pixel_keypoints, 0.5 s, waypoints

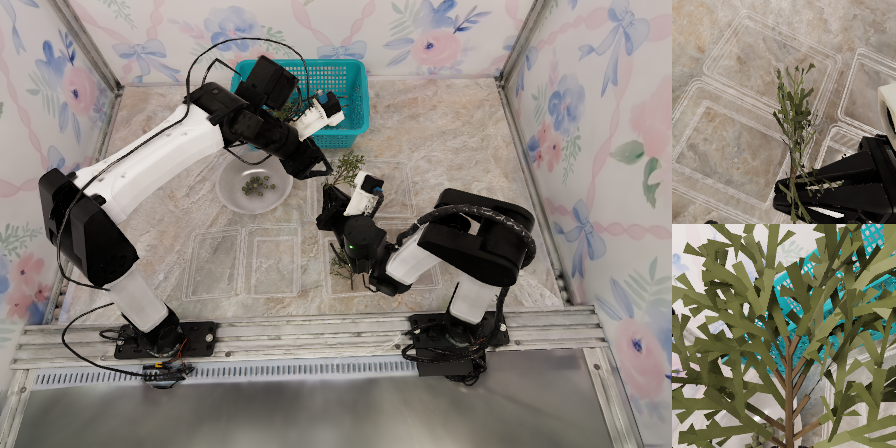R -13 -73 829, -37 -79 50, 73 8 67, 7. L -32 -125 757, 61 21 77, 44 71 -55, 58. Camera 838, 0 -46 -89

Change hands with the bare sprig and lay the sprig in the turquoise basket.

R515516500490448503497451497 L461380559510430549493392550
